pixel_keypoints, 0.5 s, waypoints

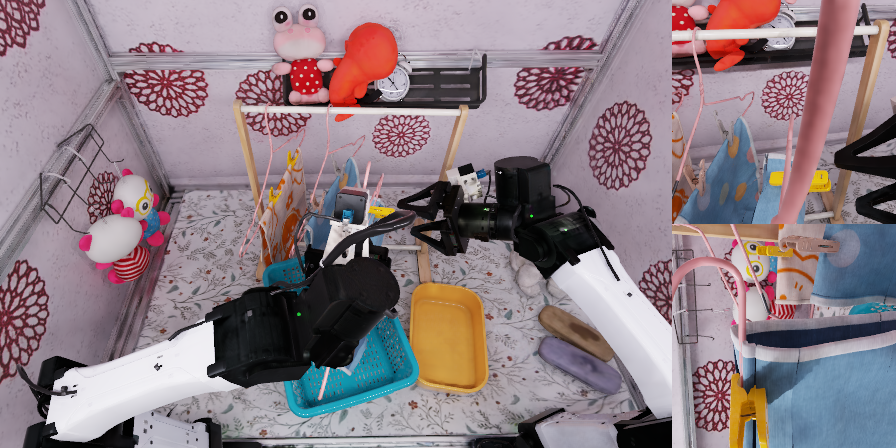R 131 -10 676, -82 -5 57, 42 62 66, 70. L 30 8 539, 22 -64 74, 98 16 -15, 4. Camera 886, -1 -64 -77

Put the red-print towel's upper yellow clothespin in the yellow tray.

R634495508557465509572514507 L504610500529511501515508500
